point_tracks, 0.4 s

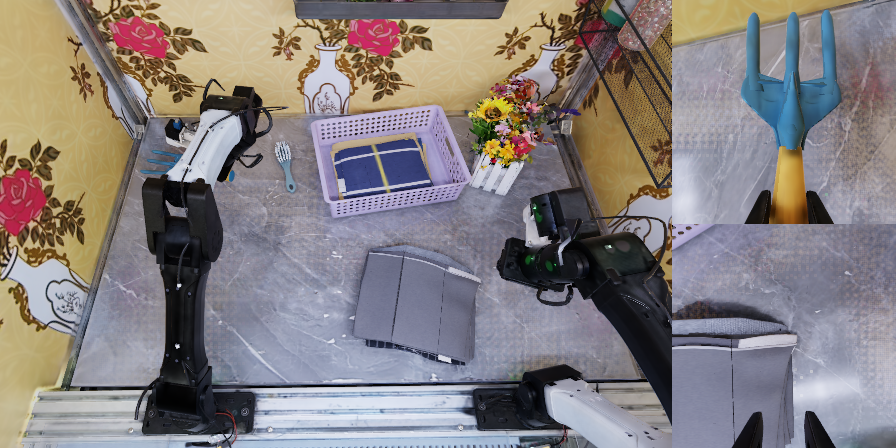R 313 77 737, -7 15 99, 96 27 3, 27. L -296 -122 924, -62 27 74, 24 -83 50, 22. Camera 839, -1 -51 -86
0: (548.7, 263.7, 0.619)
1: (497.2, 263.5, 0.736)
2: (522.2, 270.6, 0.738)
10: (227.2, 148.1, 0.836)
11: (208.4, 162.7, 0.935)
12: (201.0, 177.0, 0.914)

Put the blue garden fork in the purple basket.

0: (548.7, 263.7, 0.619)
1: (497.0, 263.6, 0.736)
2: (522.6, 270.8, 0.738)
10: (227.2, 145.3, 0.827)
11: (206.7, 163.3, 0.922)
12: (203.2, 170.2, 0.912)
